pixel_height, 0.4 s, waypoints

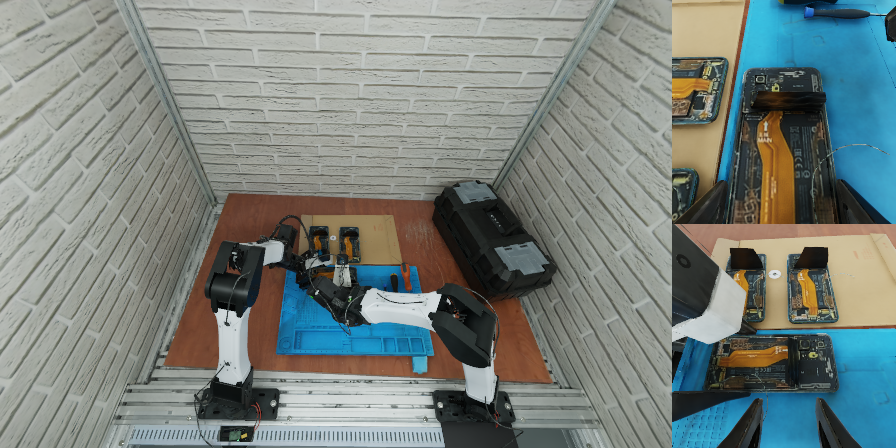R 30 809 439, 0 63 78, 100 -1 0, 40. L -29 873 501, 77 64 1, 0 1 -100, 77. Camera 894, 1 77 64, 100 -2 0

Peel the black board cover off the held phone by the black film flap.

R341279068499501500499 L323277016498500502459
